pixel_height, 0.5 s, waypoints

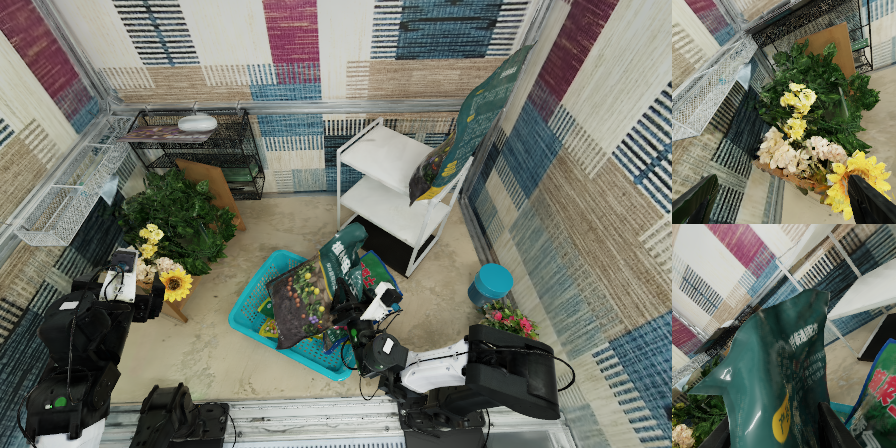R 24 655 341, -23 -13 96, 68 69 26, 52. L -419 543 303, -30 28 91, 87 48 13, 94. Camera 893, -1 78 62, 100 1 0

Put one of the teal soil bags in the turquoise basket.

R352288236499498496536 L128276350500500500500
